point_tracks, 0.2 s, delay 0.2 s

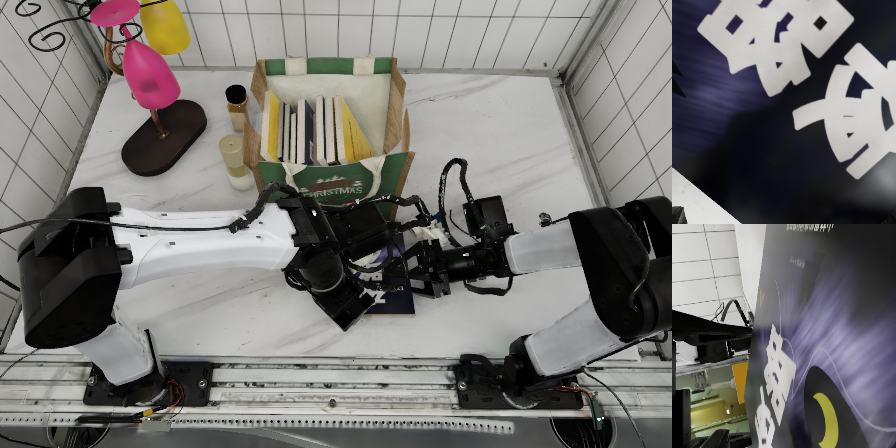R 103 93 757, -95 22 21, 29 50 82, 57. L -2 127 724, 14 50 86, 68 58 -45, 92. Camera 752, 0 -49 -87
0: (464.1, 263.5, 0.731)
1: (390.6, 267.8, 0.725)
2: (398.6, 285.3, 0.788)
10: (322.5, 270.5, 0.621)
11: (358.1, 322.1, 0.699)
12: (312.5, 278.3, 0.749)

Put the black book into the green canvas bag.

0: (464.8, 263.6, 0.731)
1: (393.0, 271.1, 0.740)
2: (397.3, 280.1, 0.775)
10: (323.0, 260.8, 0.625)
11: (360.1, 307.4, 0.709)
12: (313.3, 265.8, 0.754)
